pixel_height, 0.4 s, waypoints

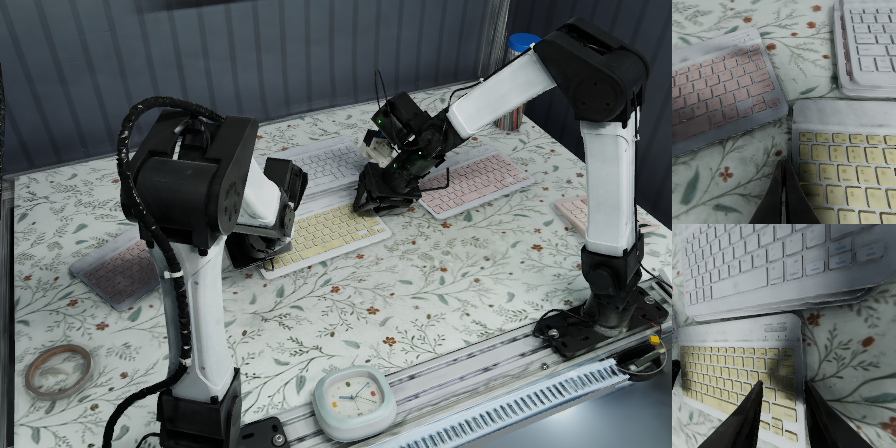R 62 690 841, -50 84 21, 83 39 39, 40. L -152 699 732, -36 76 55, 87 5 50, 0. Camera 712, 0 66 75, 100 0 0

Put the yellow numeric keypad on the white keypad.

R361198048482499534499 L256248012500505494500
